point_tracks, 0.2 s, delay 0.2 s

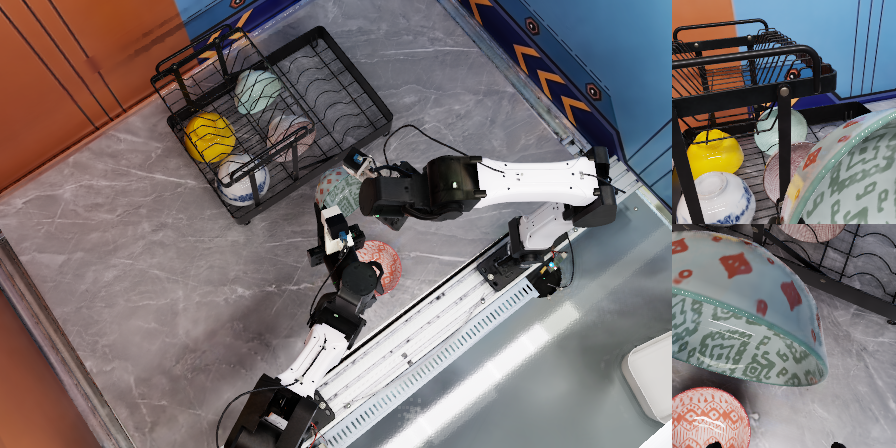R 77 -55 1227, -35 -11 93, 58 -81 12, 42. L -29 -26 1251, -38 -87 31, 93 -34 16, 5. Camera 1426, 0 -28 -96
0: (410.0, 197.8, 1.116)
1: (369.6, 206.7, 1.224)
2: (389.3, 178.7, 1.231)
10: (345.0, 268.7, 1.214)
11: (326.2, 207.0, 1.253)
12: (313.3, 211.8, 1.249)

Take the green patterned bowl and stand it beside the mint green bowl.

0: (405.8, 187.2, 1.143)
1: (364.5, 197.6, 1.249)
2: (383.1, 169.7, 1.257)
10: (344.9, 269.2, 1.215)
11: (324.7, 208.1, 1.255)
12: (314.4, 211.9, 1.251)
